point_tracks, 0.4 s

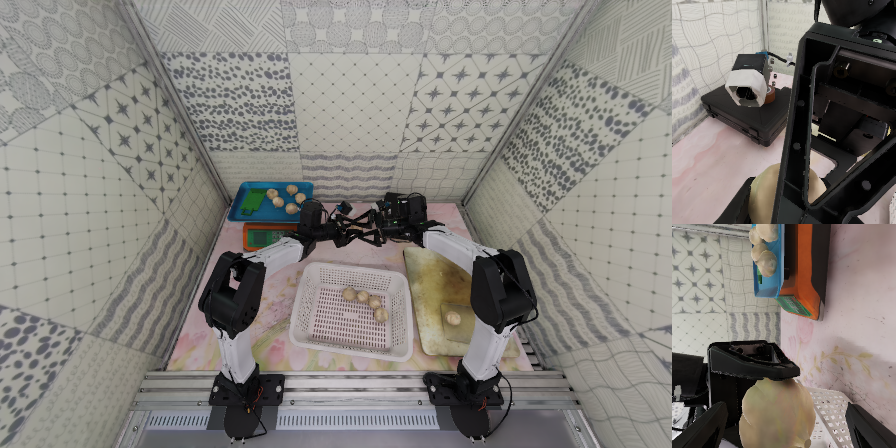R 77 20 775, -93 8 36, 33 58 74, 85. L 71 14 781, 89 -10 44, 37 71 -60, 45. Camera 799, 0 -63 -77
0: (393.9, 227.5, 0.733)
1: (354.1, 220.8, 0.737)
2: (362.0, 238.1, 0.814)
10: (324.8, 232.2, 0.728)
11: (360.7, 235.0, 0.761)
12: (352.6, 221.5, 0.800)

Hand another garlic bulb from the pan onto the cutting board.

0: (392.6, 225.5, 0.731)
1: (353.6, 219.9, 0.743)
2: (360.3, 233.7, 0.809)
10: (324.8, 232.2, 0.728)
11: (360.3, 234.4, 0.763)
12: (352.9, 222.0, 0.798)
